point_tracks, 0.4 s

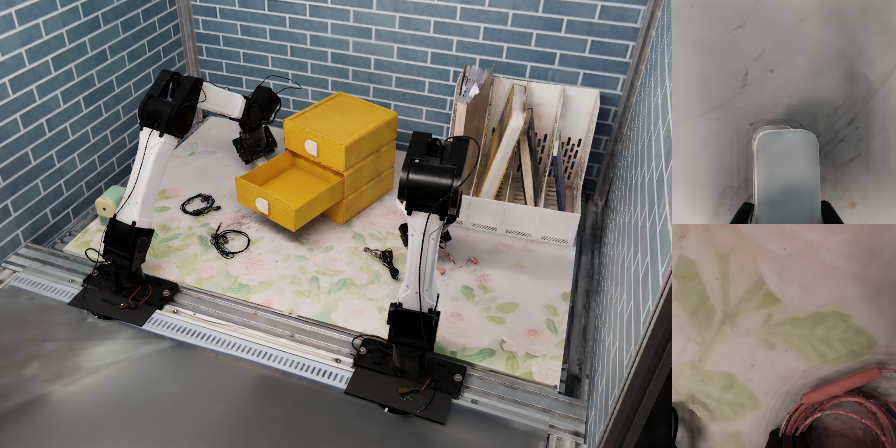R 173 53 1439, -22 41 89, 91 -24 34, 6. L -210 -178 1724, -2 36 93, 89 -42 18, 31. Camera 919, 0 -80 -60
0: (431.4, 226.1, 1.333)
1: (407.6, 249.2, 1.435)
2: (417.8, 246.2, 1.444)
10: (253.6, 136.4, 1.612)
11: (266.7, 154.3, 1.729)
12: (249.4, 161.8, 1.720)

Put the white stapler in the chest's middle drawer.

0: (436.6, 215.1, 1.299)
1: (413.6, 240.3, 1.401)
2: (421.6, 238.0, 1.407)
10: (253.0, 134.5, 1.608)
11: (260.9, 155.2, 1.721)
12: (254.1, 158.2, 1.718)
